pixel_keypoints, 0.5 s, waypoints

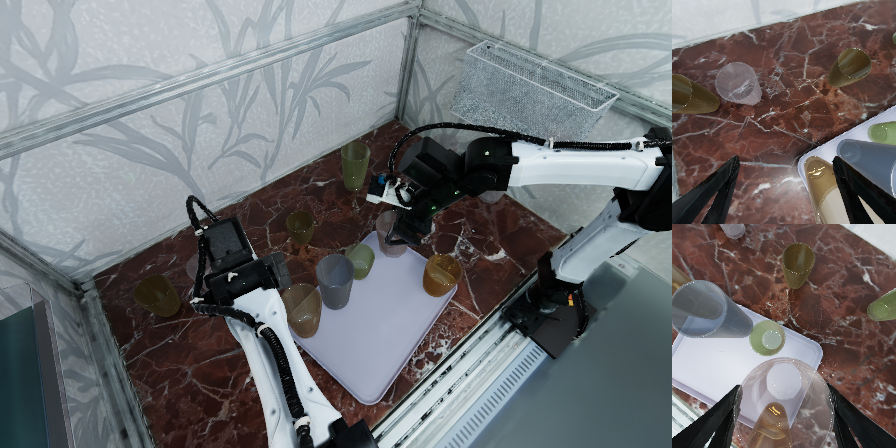R 127 2 717, -48 42 77, 25 -77 58, 84. L -168 108 644, -20 10 97, 93 -31 22, 94. Camera 759, 0 -60 -80

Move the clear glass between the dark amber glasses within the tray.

R610507529564563525570511518 L376569625400548607349592583
